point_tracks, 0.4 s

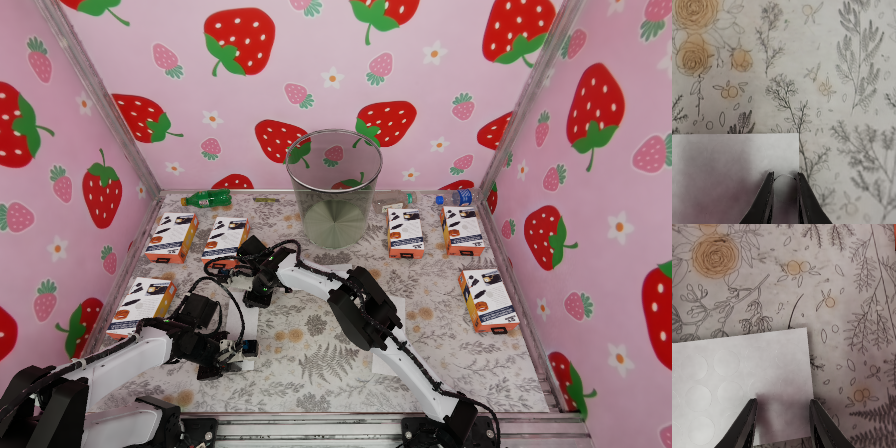R -237 206 954, -50 52 70, 8 -77 63, 41. L -245 346 839, 44 55 71, 4 78 -63, 18. Camera 885, 0 -63 -77
0: (266.5, 280.4, 0.871)
1: (248.7, 307.8, 0.935)
2: (253.8, 288.0, 0.973)
10: (201.5, 350.3, 0.754)
11: (235.4, 372.6, 0.827)
12: (237.6, 356.5, 0.851)

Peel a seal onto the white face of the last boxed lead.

0: (267.1, 281.0, 0.874)
1: (249.9, 308.7, 0.938)
2: (255.1, 288.8, 0.977)
10: (192.3, 346.2, 0.731)
11: (229.5, 362.9, 0.814)
12: (231.1, 348.3, 0.833)
